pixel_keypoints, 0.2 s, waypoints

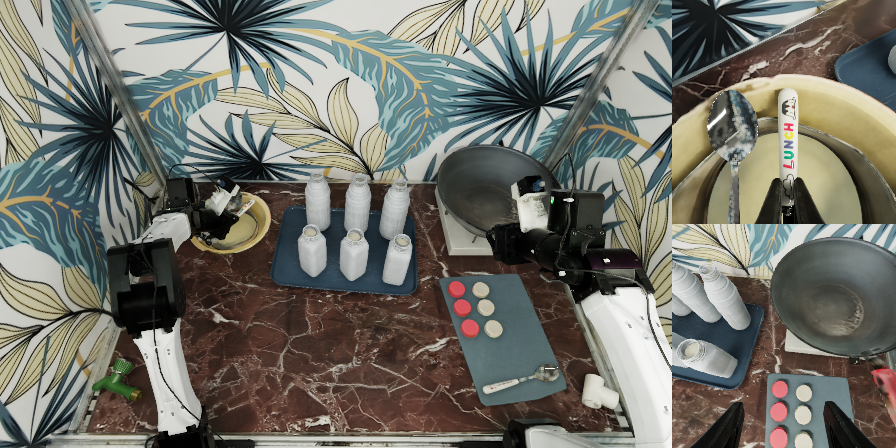R 326 19 743, -11 -17 98, 99 -11 9, 58. L -277 -16 1042, 41 -7 91, 82 46 -34, 10. Camera 884, 1 -61 -79

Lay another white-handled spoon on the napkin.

R709537500648518500689512500 L363487470399485474394480471
